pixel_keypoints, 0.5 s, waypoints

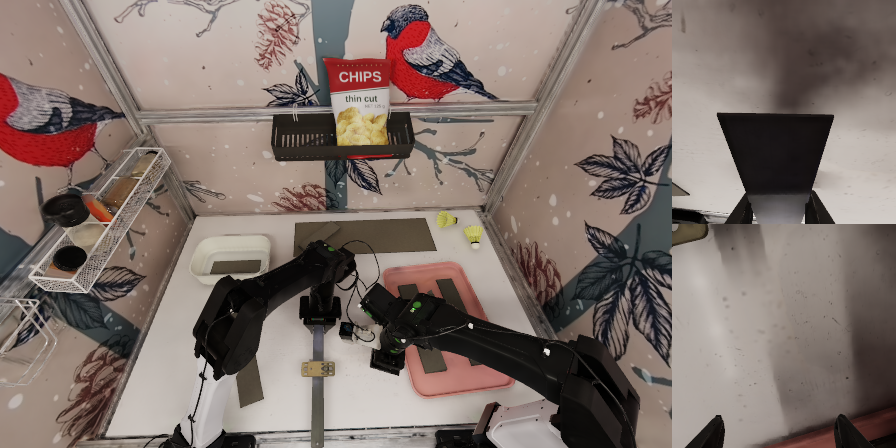R 106 311 705, -18 60 77, 21 -75 63, 62. L -46 277 763, -8 84 53, 99 4 9, 27. Camera 811, -1 -68 -73

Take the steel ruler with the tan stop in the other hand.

R520689490511744480510684491 L485607500490657498477656500
